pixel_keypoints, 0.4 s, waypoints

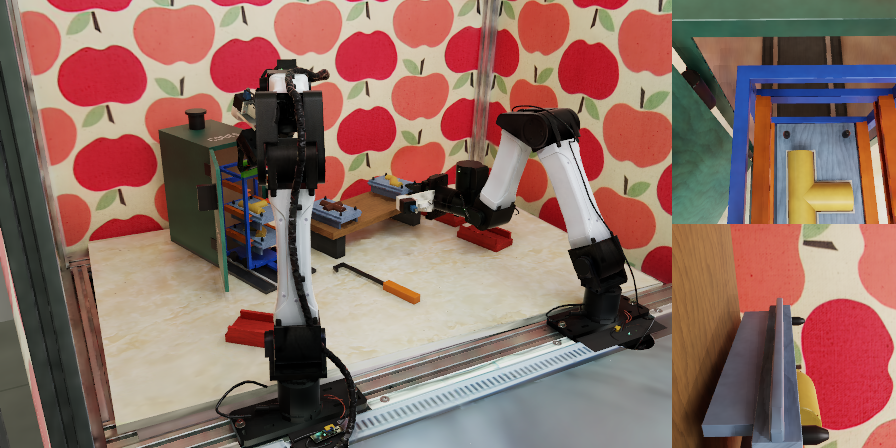R 183 -85 1529, -68 -25 69, -3 -93 -37, 14. L -169 -120 1247, -50 45 74, 71 -28 65, 46. Camera 632, 0 -92 -40

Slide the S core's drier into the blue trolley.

R620434446578418446579407448 L443360497427407494407415502
